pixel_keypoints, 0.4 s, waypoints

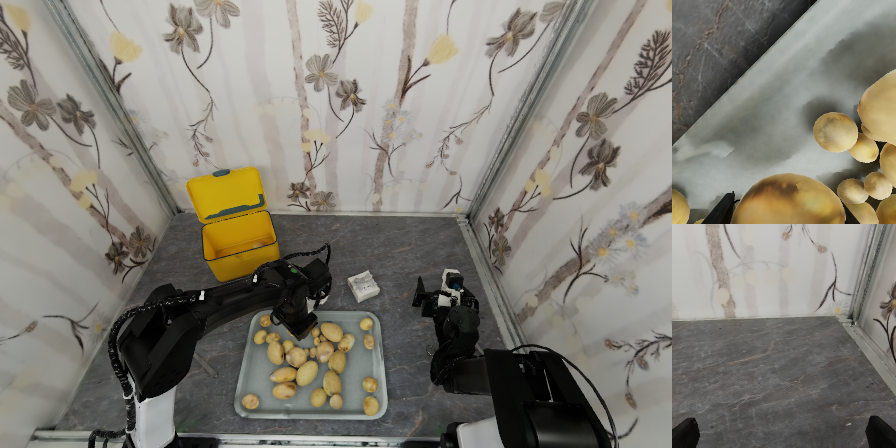R 277 161 771, 11 -62 78, 99 8 -8, 95. L -103 280 768, -2 69 73, 73 51 -46, 53. Camera 803, 1 -68 -73

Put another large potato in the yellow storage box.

R610647500 L416535471439574504420558486
